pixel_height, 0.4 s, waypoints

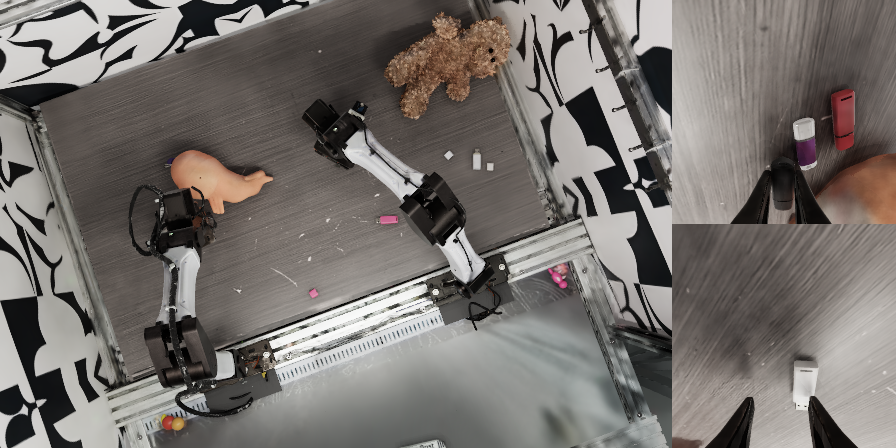R -4 1358 244, -8 100 2, 88 7 -48, 41. L -340 1362 78, -11 97 23, -41 -26 88, 17. Camera 1389, 0 100 5, 100 0 0

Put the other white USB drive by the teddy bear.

R346160019492501488501 L200223017498500499493
